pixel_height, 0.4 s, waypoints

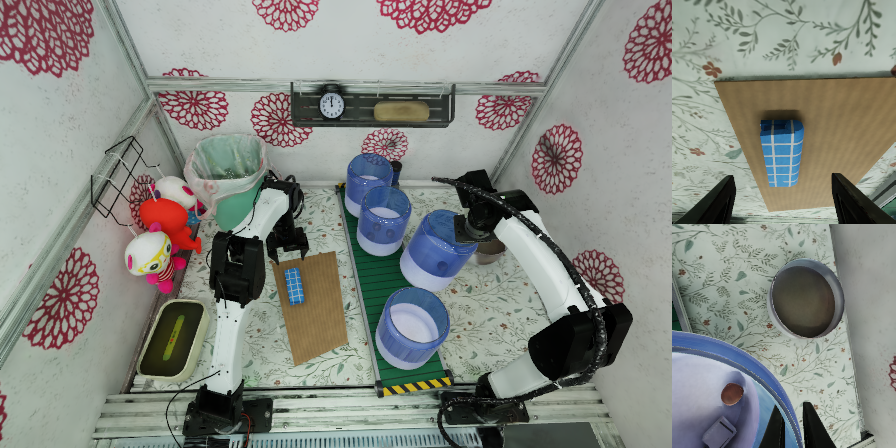R 372 639 485, 34 84 42, 94 -32 -12, 11. L -118 804 506, 6 98 -20, 97 -1 22, 69. Camera 888, 2 78 62, 100 -2 0

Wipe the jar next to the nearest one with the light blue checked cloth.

R495240215477552537489 L290258084500500500501
